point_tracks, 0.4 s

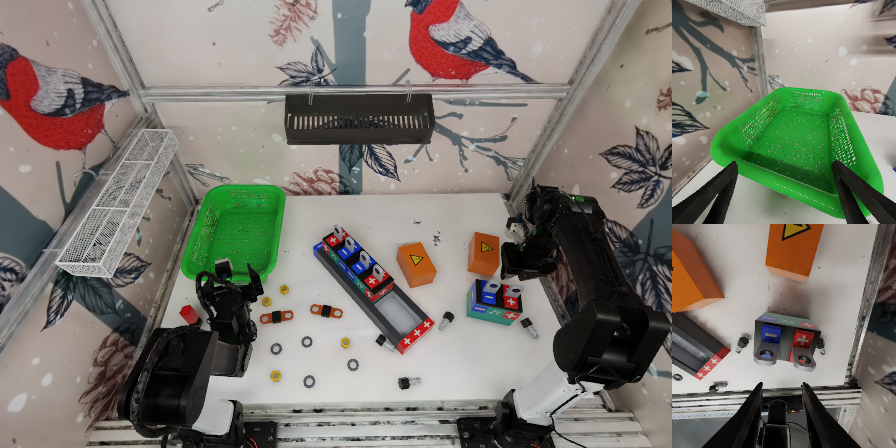R 424 123 805, -1 61 79, 100 6 -3, 36. L -275 127 874, -34 -64 69, 94 -25 23, 90. Camera 887, 0 -64 -77
0: (537.0, 247.4, 0.710)
1: (501.0, 274.6, 0.806)
2: (524.7, 276.2, 0.804)
10: (236.5, 310.9, 0.791)
11: (251.5, 267.1, 0.886)
12: (208.4, 279.0, 0.861)

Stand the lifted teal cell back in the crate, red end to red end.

0: (540.0, 248.4, 0.711)
1: (500.4, 276.4, 0.802)
2: (519.0, 270.3, 0.818)
10: (236.5, 310.9, 0.791)
11: (251.5, 267.0, 0.886)
12: (208.4, 279.0, 0.861)
